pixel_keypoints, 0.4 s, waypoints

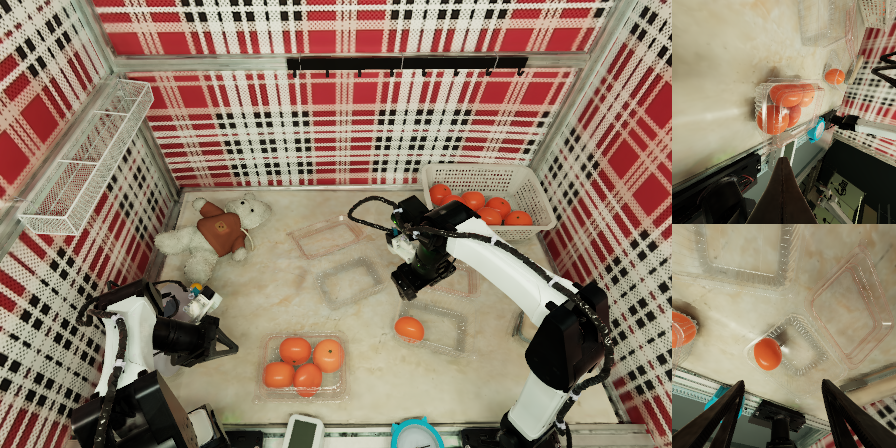R 184 140 821, 0 59 81, 84 -44 32, 80. L -213 254 745, 69 40 60, 71 -51 -48, 0. Camera 890, 0 -64 -77

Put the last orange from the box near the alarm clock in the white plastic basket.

R588583502563641494594609496 L340667500399683500394688500
